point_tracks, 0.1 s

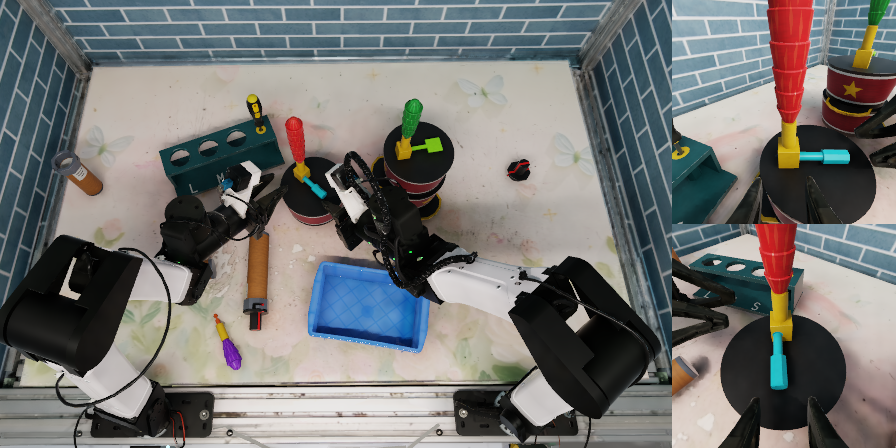R -2 -43 824, -61 -44 66, 73 -64 25, 33. L -109 -70 824, 69 -60 40, 71 65 -27, 32. Camera 845, -1 -37 -93
0: (379.7, 229.7, 0.745)
1: (324.1, 209.1, 0.818)
2: (345.6, 190.8, 0.831)
10: (222.3, 225.0, 0.777)
11: (285.2, 194.0, 0.817)
12: (265.5, 175.9, 0.831)

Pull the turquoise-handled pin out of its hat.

0: (376.5, 227.1, 0.740)
1: (319.9, 205.8, 0.810)
2: (341.0, 187.3, 0.823)
10: (223.8, 223.3, 0.774)
11: (287.5, 192.7, 0.811)
12: (268.5, 174.2, 0.825)
